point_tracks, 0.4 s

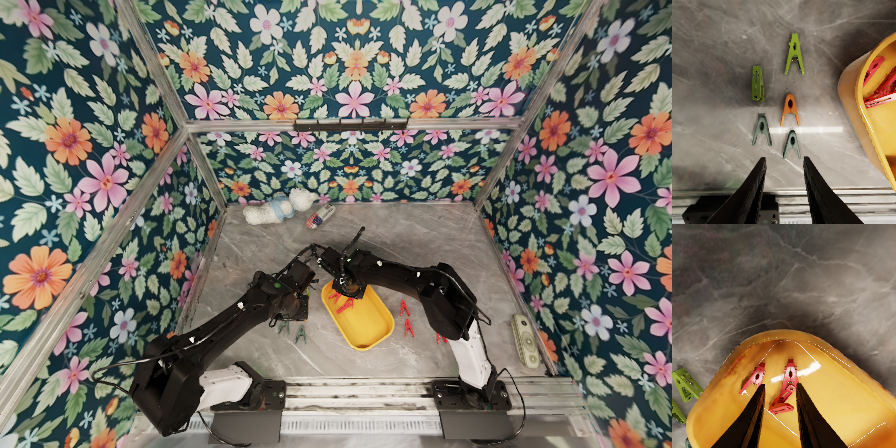R 46 223 913, 4 43 90, 94 30 -18, 32. L -126 268 818, 2 47 88, 100 0 -3, 37. Camera 904, -1 -63 -77
0: (350.0, 281.4, 0.805)
1: (342.5, 287.4, 0.918)
2: (357.0, 292.7, 0.908)
10: (287.6, 304.3, 0.713)
11: (304.0, 312.6, 0.818)
12: (285.3, 312.4, 0.819)

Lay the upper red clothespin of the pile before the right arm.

0: (350.6, 286.2, 0.832)
1: (345.1, 293.2, 0.943)
2: (359.1, 297.9, 0.931)
10: (287.6, 304.3, 0.713)
11: (304.1, 312.7, 0.818)
12: (285.1, 312.5, 0.819)
